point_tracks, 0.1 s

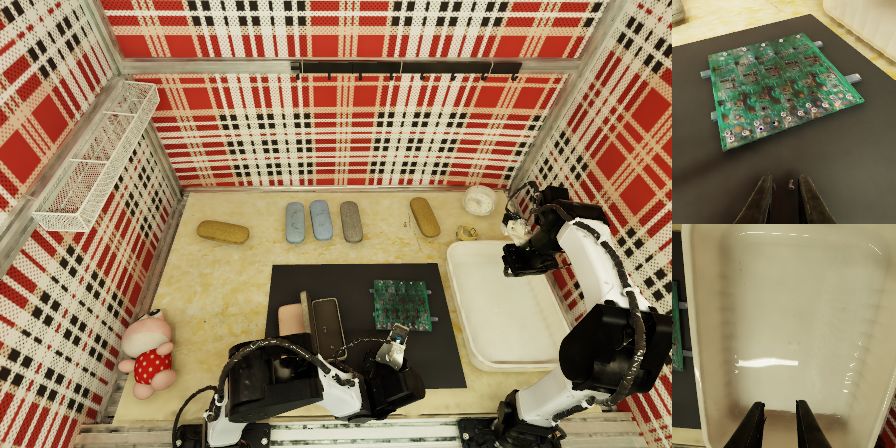R 420 113 848, -3 51 86, 99 -8 9, 20. L 139 302 871, 33 -31 89, 92 34 -22, 19. Camera 895, 1 -64 -77
0: (539.3, 249.0, 0.744)
1: (504.8, 272.2, 0.846)
2: (520.6, 270.7, 0.850)
10: (382.3, 382.5, 0.764)
11: (400.5, 351.2, 0.866)
12: (385.3, 344.6, 0.875)

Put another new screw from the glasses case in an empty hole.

0: (539.4, 249.1, 0.744)
1: (504.7, 272.2, 0.846)
2: (520.7, 270.7, 0.850)
10: (381.8, 382.8, 0.773)
11: (401.8, 353.4, 0.874)
12: (386.6, 346.1, 0.884)
